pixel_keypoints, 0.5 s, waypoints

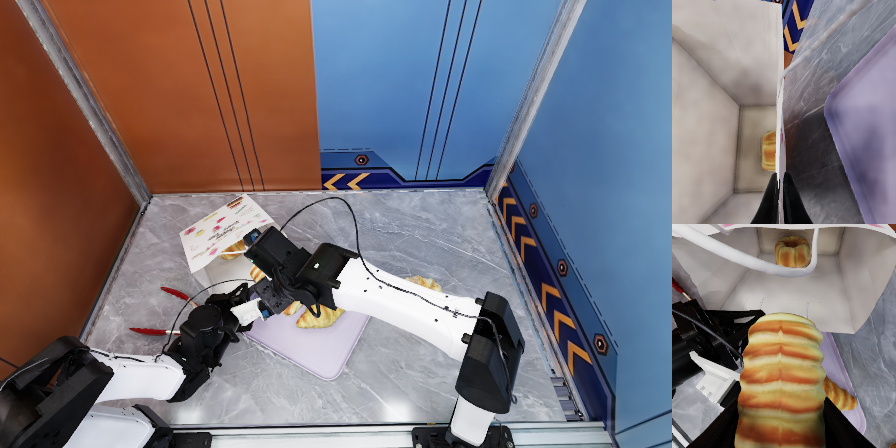R -119 121 741, -38 16 91, 72 -57 40, 58. L -216 151 858, 20 -57 80, 37 80 48, 2. Camera 863, -1 -66 -75

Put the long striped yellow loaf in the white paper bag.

R459568508430589510458557505 L386656500410598498408593502
